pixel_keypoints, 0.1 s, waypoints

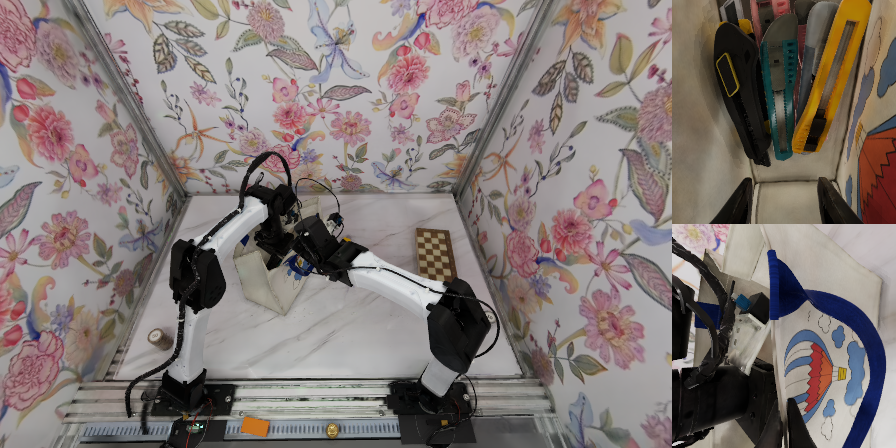R -94 52 823, -42 -16 89, 65 64 42, 6. L -181 94 914, -1 66 76, 90 34 -28, 48. Camera 873, 0 -64 -77

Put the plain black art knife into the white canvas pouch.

R482543500465524502469530498 L424497407444541421426526427
